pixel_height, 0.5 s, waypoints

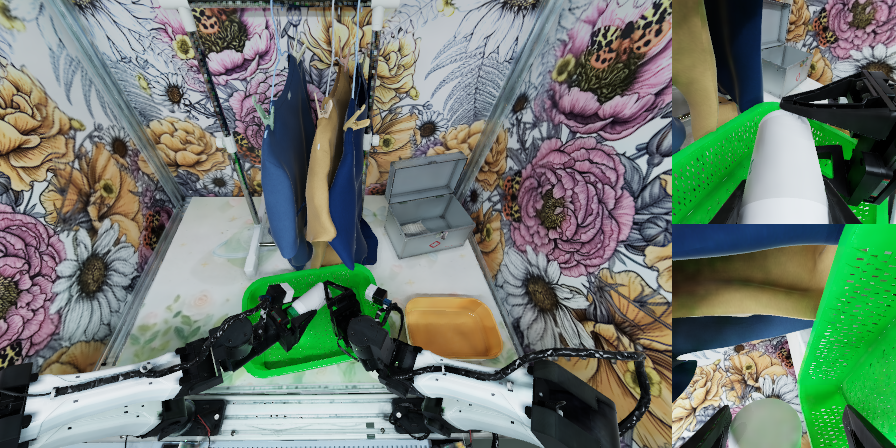R -12 624 297, -50 22 84, 12 98 -18, 79. L -72 611 261, 73 23 64, 68 -17 -72, 48. Camera 795, 0 76 65, 100 0 0

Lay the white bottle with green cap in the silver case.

R317298184502497502494 L306307187500501499457
